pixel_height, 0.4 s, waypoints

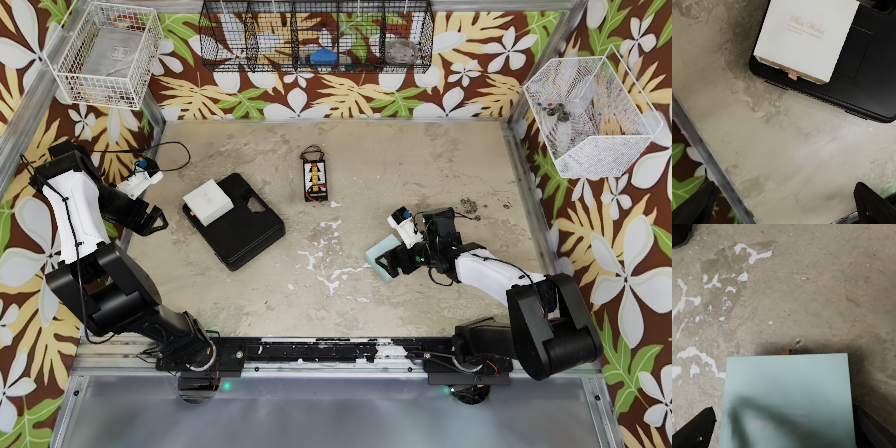R 129 883 413, -56 74 37, 76 29 58, 94. L -440 740 442, 17 95 27, 87 -2 -49, 94. Camera 928, -1 87 49, 100 2 0

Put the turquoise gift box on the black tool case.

R391254044509502489501 L144219199503499499501
